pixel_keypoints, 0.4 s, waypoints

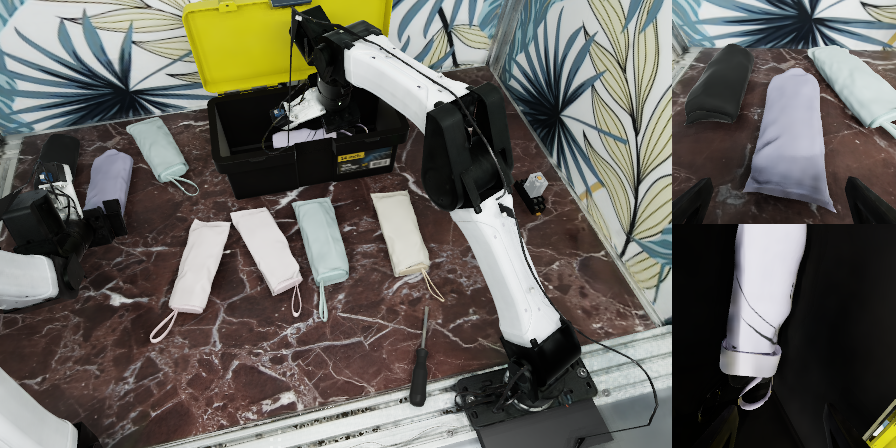R -6 -215 880, -3 11 99, -35 -93 9, 60. L -442 -24 811, -20 -43 88, 97 -21 12, 93. Camera 722, 0 -56 -83

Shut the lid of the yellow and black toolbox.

R509279404500333425485274403 L207550376273485394197506392
